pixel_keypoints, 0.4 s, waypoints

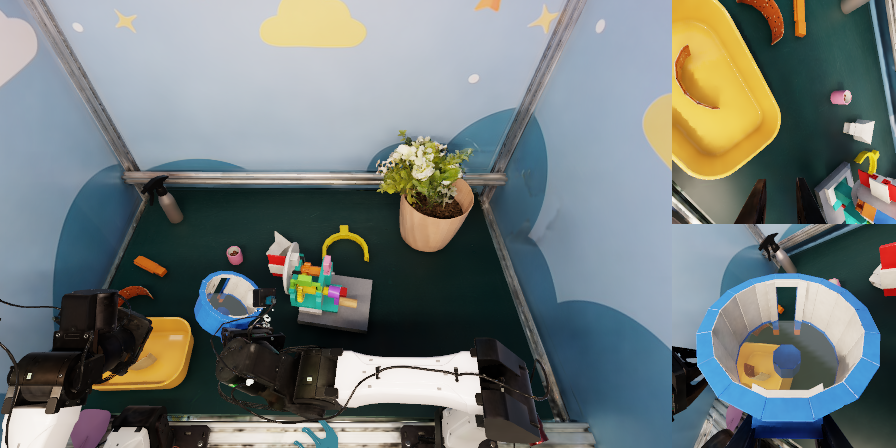R -188 205 673, -60 -21 77, 77 12 63, 38. L -388 211 712, -10 5 99, 42 -90 9, 22. Camera 898, 0 -63 -77

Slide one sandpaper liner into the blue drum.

R421747621403696643412688597 L269670599298669576292699555
